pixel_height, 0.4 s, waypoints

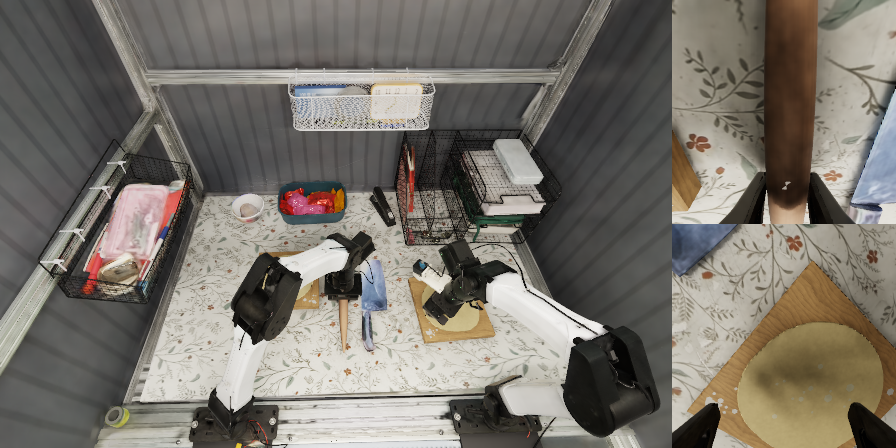R 276 798 385, -9 96 26, 68 -13 72, 88. L 15 861 421, 0 100 -3, 100 0 0, 27. Camera 882, -1 77 63, 100 1 0

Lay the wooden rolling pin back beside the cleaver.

R440300084500500500500 L343299020501500501491
